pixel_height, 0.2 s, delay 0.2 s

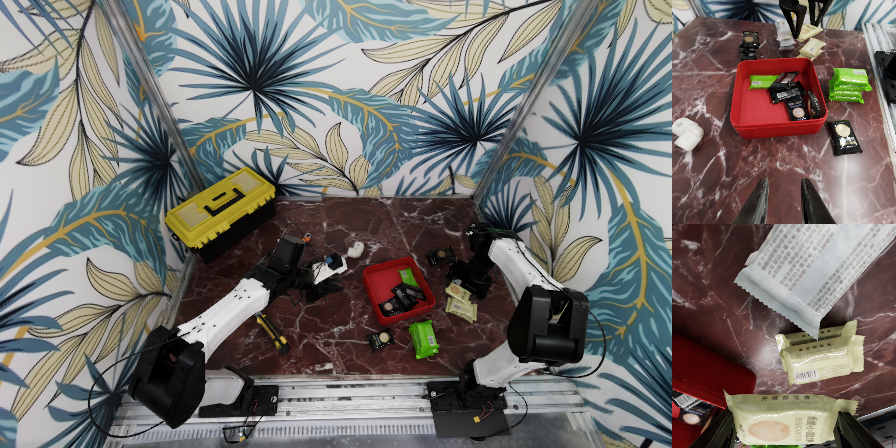R 392 798 380, -6 100 -7, 80 0 -59, 64. L 19 722 361, 83 55 14, 18 -2 -98, 22. Camera 895, 2 78 62, 100 -2 0

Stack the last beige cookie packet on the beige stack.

R469299086497475499498 L338284173500500500501
